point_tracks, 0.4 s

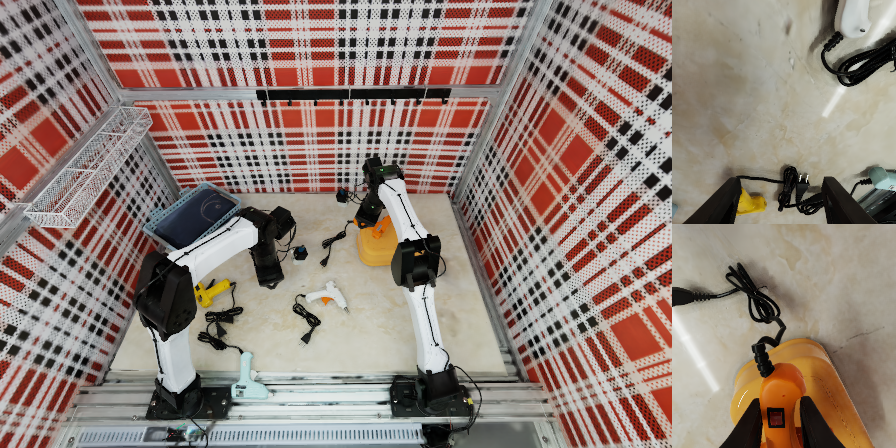R 91 -5 976, -22 50 84, 39 -74 55, 26. L -197 157 866, -7 66 75, 37 71 -60, 56. Camera 881, 0 -64 -77
0: (374.9, 202.1, 0.876)
1: (360.8, 227.5, 0.964)
2: (365.4, 217.5, 0.989)
10: (265.0, 253.3, 0.776)
11: (272.7, 287.8, 0.843)
12: (266.7, 266.9, 0.889)

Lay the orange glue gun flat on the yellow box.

0: (378.3, 208.1, 0.902)
1: (366.8, 231.3, 0.993)
2: (368.8, 227.1, 1.005)
10: (290.9, 256.4, 0.779)
11: (297.4, 290.6, 0.846)
12: (291.0, 269.1, 0.892)
